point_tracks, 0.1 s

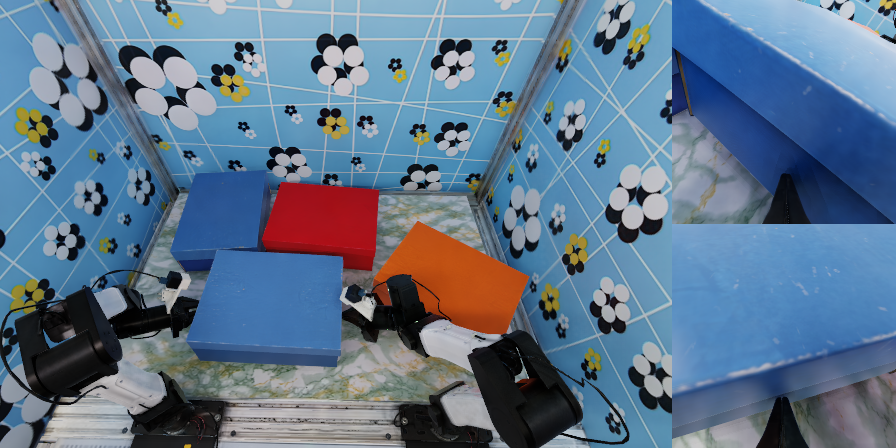R 23 235 820, -85 11 52, 30 -70 64, 0. L -332 213 827, 83 -10 55, 54 37 -75, 0. Camera 873, -1 -64 -77
0: (388.5, 317.8, 0.758)
1: (343.7, 319.5, 0.814)
2: (345.9, 312.6, 0.827)
10: (154.0, 318.9, 0.761)
11: (208.1, 309.1, 0.819)
12: (206.2, 304.7, 0.834)

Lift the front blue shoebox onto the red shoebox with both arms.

0: (398.2, 312.5, 0.709)
1: (346.1, 317.1, 0.742)
2: (347.2, 309.3, 0.756)
10: (160.0, 311.2, 0.725)
11: (216.7, 302.4, 0.764)
12: (215.9, 298.4, 0.782)
